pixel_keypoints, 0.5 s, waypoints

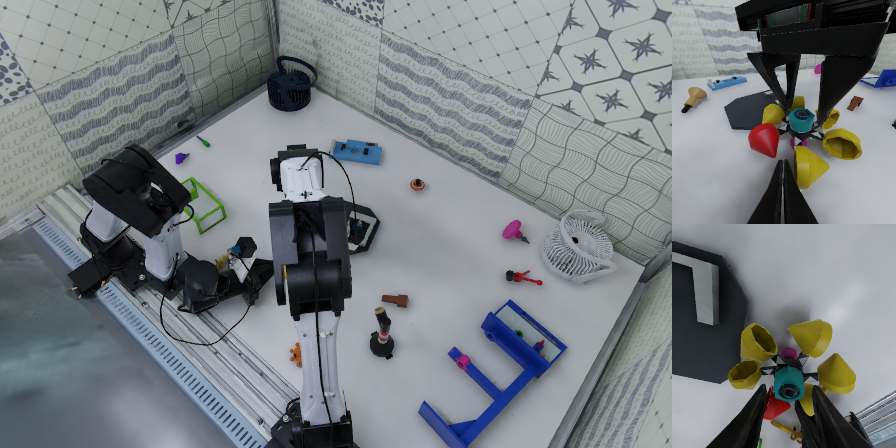R -56 59 948, 4 63 77, -13 77 -62, 44. L -124 88 966, 83 -29 48, 53 67 -52, 0. Camera 856, 0 -62 -79

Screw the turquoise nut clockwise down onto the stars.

R467482487475518491469560487 L389592500444567500440557500
